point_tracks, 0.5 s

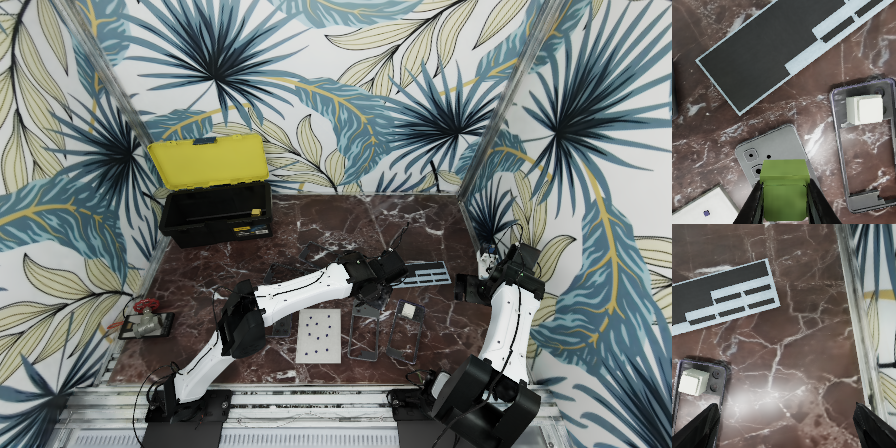R 368 181 784, 8 25 97, 98 13 -11, 93. L 106 204 836, 22 38 90, 86 36 -36, 30. Camera 878, 0 -62 -78
0: (495.1, 290.9, 0.668)
1: (453.1, 288.9, 0.790)
2: (497.3, 295.6, 0.777)
10: (368.5, 288.3, 0.728)
11: (381.6, 300.2, 0.827)
12: (365.5, 292.2, 0.845)

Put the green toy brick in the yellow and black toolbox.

0: (495.2, 290.8, 0.668)
1: (453.1, 288.8, 0.790)
2: (497.3, 295.5, 0.777)
10: (324.9, 265.3, 0.709)
11: (343.8, 271.1, 0.816)
12: (330.0, 272.0, 0.825)
